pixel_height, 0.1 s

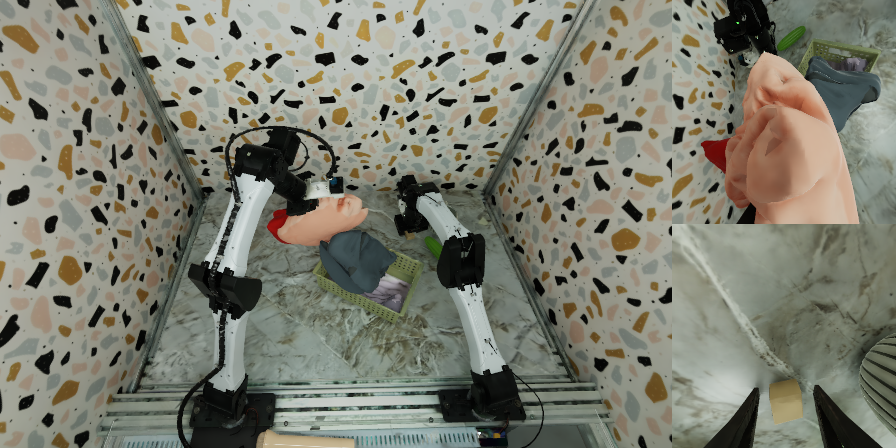R 266 857 671, 11 98 18, 98 -14 17, 55. L -40 571 530, 53 81 25, -1 30 -95, 12. Camera 875, 0 77 64, 100 0 0

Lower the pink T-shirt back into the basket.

R411229051502496502501 L320206304500500500488
